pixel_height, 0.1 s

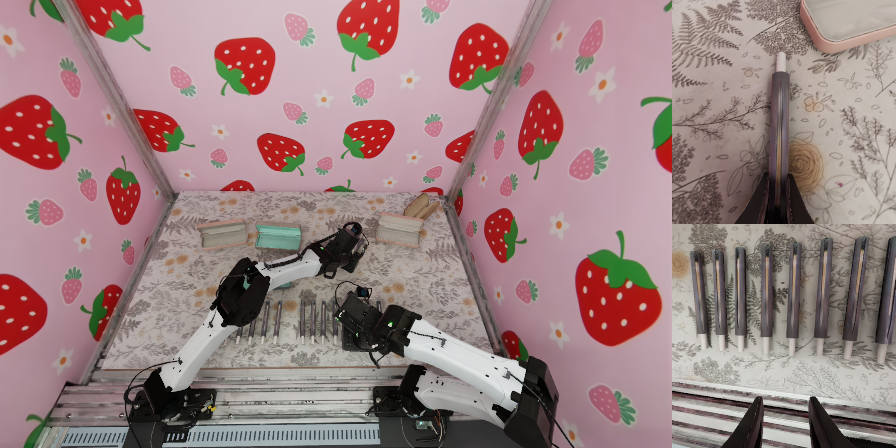R 69 789 281, -20 93 30, 98 19 5, 34. L 76 878 598, 36 73 58, 84 1 -54, 13. Camera 893, 2 76 65, 100 -3 0

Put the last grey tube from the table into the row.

R354337104500500500501 L350249066515515499487
